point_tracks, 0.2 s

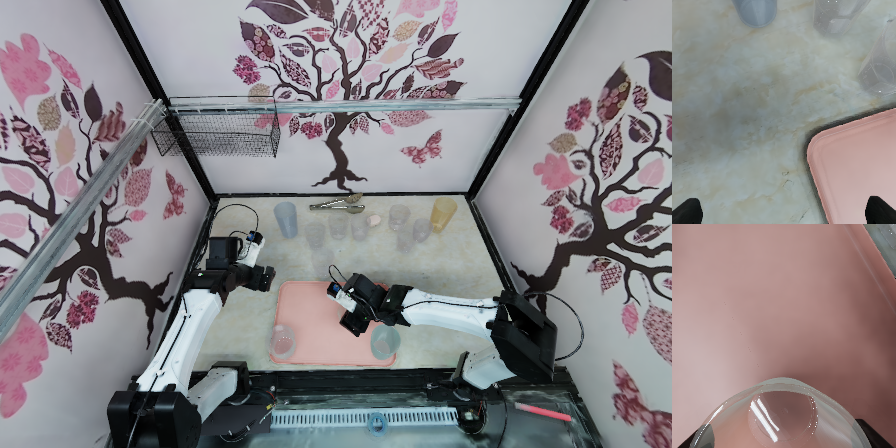R 40 269 827, -41 36 84, 48 -69 54, 72. L -230 136 811, 20 4 98, 95 26 -20, 89. Camera 887, -1 -62 -78
0: (369.6, 309.0, 0.726)
1: (341.9, 326.8, 0.802)
2: (355.8, 300.2, 0.851)
10: (235.7, 275.6, 0.693)
11: (274.9, 275.2, 0.799)
12: (242.2, 264.5, 0.822)

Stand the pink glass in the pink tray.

0: (370.5, 310.4, 0.729)
1: (343.2, 327.7, 0.805)
2: (356.7, 301.7, 0.854)
10: (251.5, 270.5, 0.708)
11: (288.9, 271.5, 0.812)
12: (256.9, 259.8, 0.838)
